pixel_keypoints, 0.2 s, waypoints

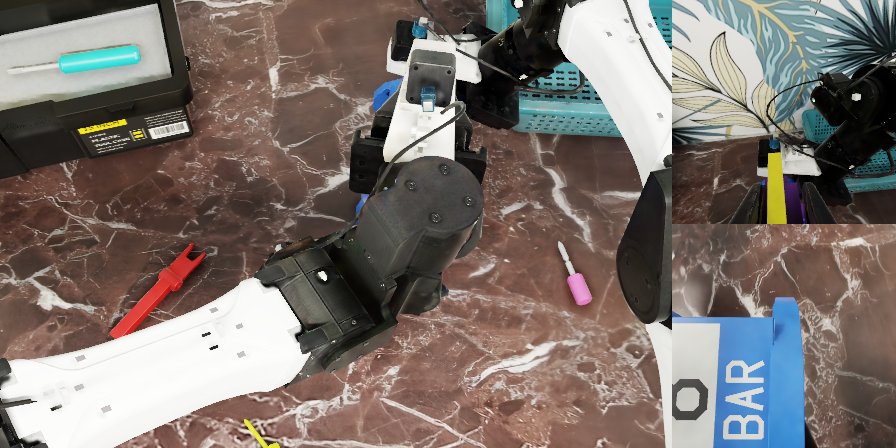R 112 -124 890, -53 32 78, 7 -91 42, 9. L 75 -109 679, 16 -83 53, 99 14 -7, 29. Camera 857, -1 -41 -91

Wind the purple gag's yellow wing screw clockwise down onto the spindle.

R676251499598342500599318496 L551474491618312485567291489
